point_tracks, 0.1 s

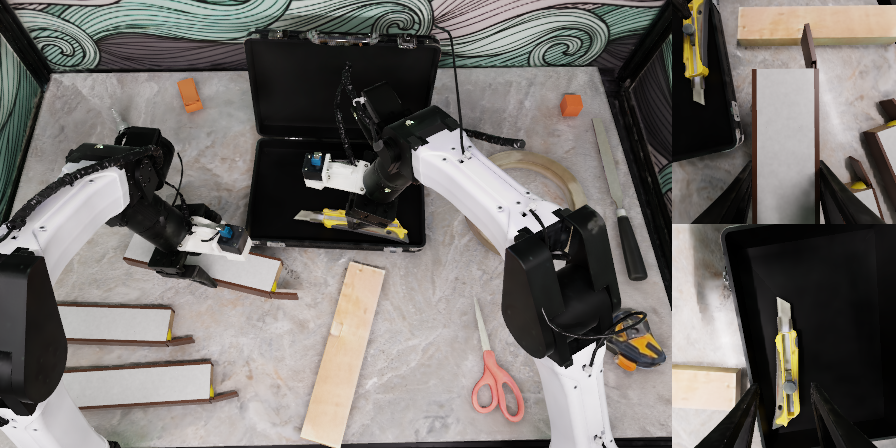R 34 -25 872, -34 36 87, 18 -89 43, 51. L -181 59 822, 48 50 72, -27 87 -42, 58. Camera 840, 0 -45 -89
0: (388.6, 175.9, 0.767)
1: (353.4, 228.0, 0.857)
2: (360.4, 189.3, 0.887)
10: (159.6, 223.3, 0.735)
11: (206.8, 286.7, 0.805)
12: (225.5, 240.4, 0.838)

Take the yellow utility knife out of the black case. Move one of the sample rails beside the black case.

0: (388.6, 176.1, 0.767)
1: (353.4, 228.2, 0.856)
2: (360.5, 189.1, 0.887)
10: (159.8, 224.0, 0.735)
11: (211.6, 275.0, 0.814)
12: (220.6, 252.7, 0.830)
